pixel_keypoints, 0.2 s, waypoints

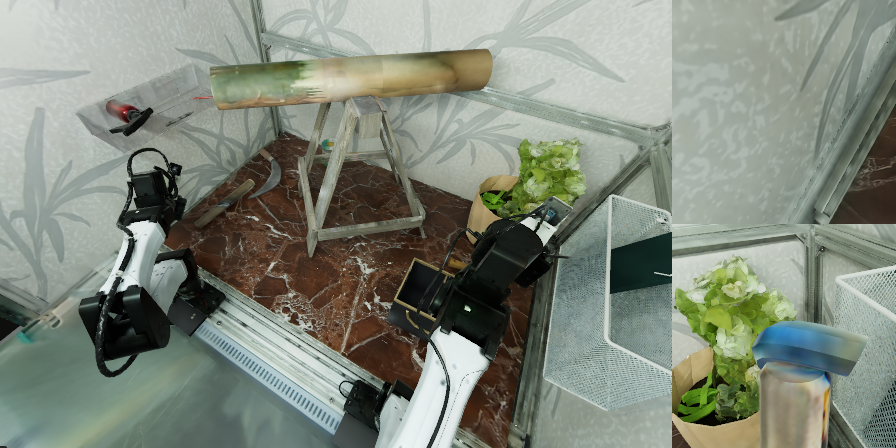R 342 16 512, 77 -40 49, 62 64 -45, 20. L -499 -72 866, -42 -24 87, 84 27 48, 22. Camera 782, 0 -62 -78

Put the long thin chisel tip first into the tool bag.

R652581571681526548691536567 L328475500338466498326461503
